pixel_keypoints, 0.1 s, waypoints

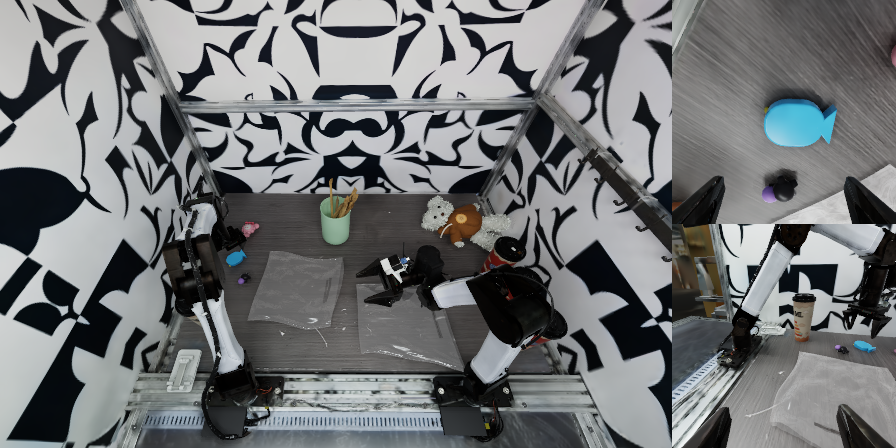R 78 173 779, -97 20 -15, -25 -76 60, 70. L -366 103 978, 0 62 79, 76 -51 40, 83. Camera 895, 0 -62 -78

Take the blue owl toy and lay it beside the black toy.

done
